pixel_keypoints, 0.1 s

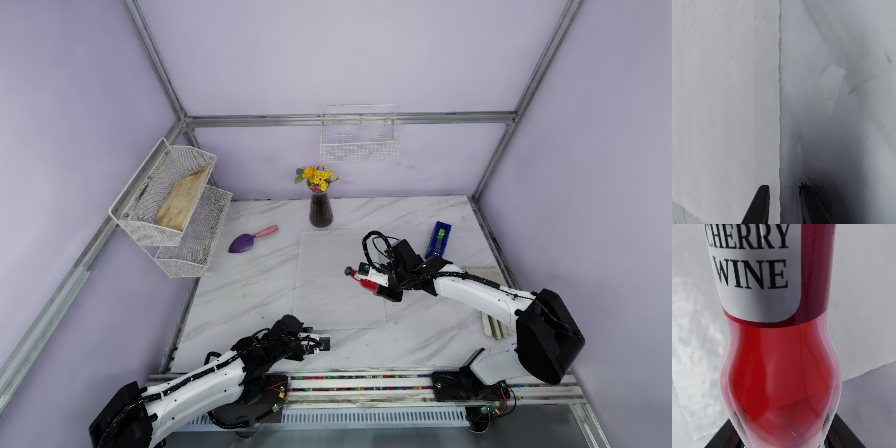R 134 194 866, -40 34 85, 27 -84 46, 49. L -83 338 852, 45 9 89, 3 99 -12, 21. Camera 888, -1 -65 -76

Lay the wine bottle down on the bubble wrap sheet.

R544572501529588523531576498 L449681500472672501472656500
